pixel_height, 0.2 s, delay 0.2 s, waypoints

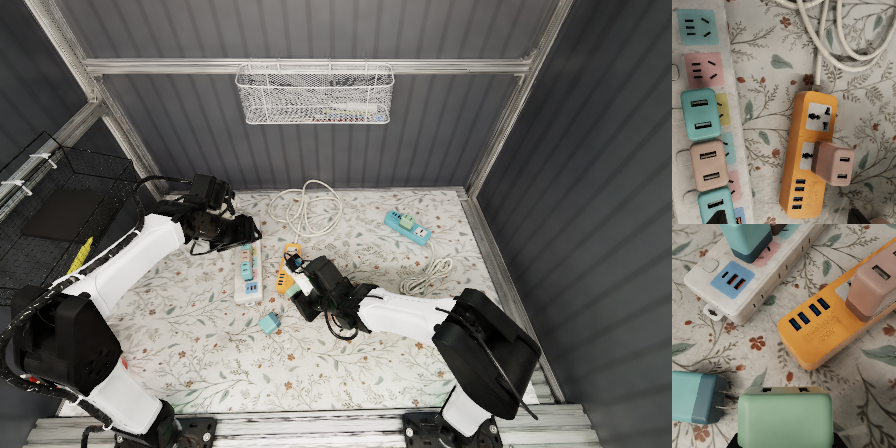R -97 704 339, -60 69 41, 65 12 75, 39. L -235 624 462, 30 86 42, 94 -35 5, 61. Camera 793, 0 77 63, 100 0 0

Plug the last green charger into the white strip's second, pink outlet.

R295274144514479532486 L258253189482529454501
